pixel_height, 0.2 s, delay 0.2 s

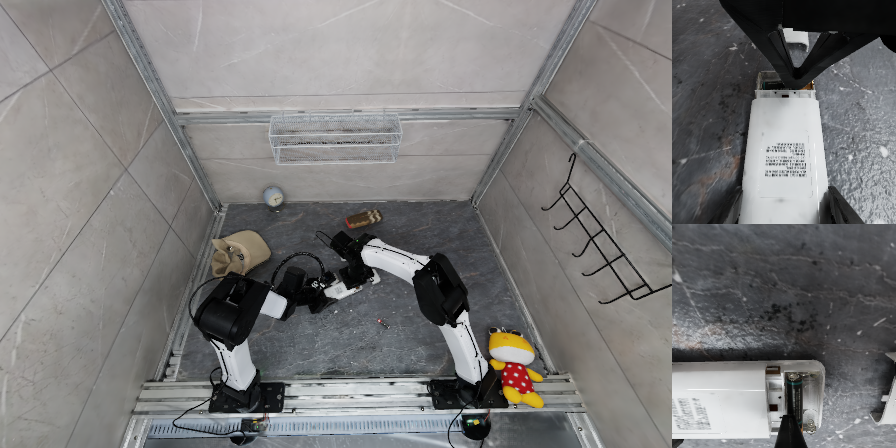R 60 873 439, -1 100 5, 91 -1 41, 0. L -25 891 409, 74 58 34, 42 0 -91, 53. Camera 907, -1 78 63, 100 1 0

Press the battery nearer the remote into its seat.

R355284029500501500500 L331294016500500500487
